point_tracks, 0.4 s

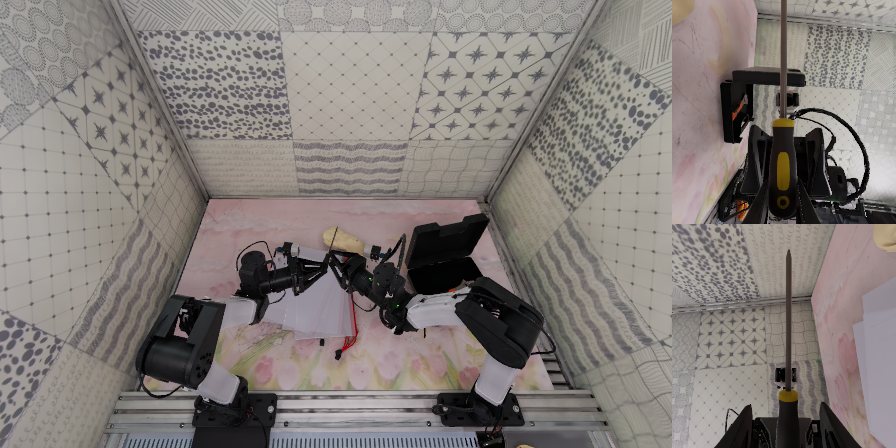R -6 100 828, -74 -48 48, 0 70 71, 46. L -38 122 808, 95 -21 24, 2 -72 -70, 18. Camera 881, 0 -64 -77
0: (367.5, 284.2, 0.771)
1: (333.7, 252.0, 0.805)
2: (333.8, 266.6, 0.852)
10: (278.3, 279.7, 0.779)
11: (321.9, 264.3, 0.795)
12: (322.0, 272.9, 0.822)

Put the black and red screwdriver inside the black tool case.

0: (362.9, 280.9, 0.778)
1: (329.1, 249.6, 0.812)
2: (329.5, 264.3, 0.858)
10: (278.3, 279.7, 0.779)
11: (321.9, 266.4, 0.801)
12: (322.0, 270.9, 0.815)
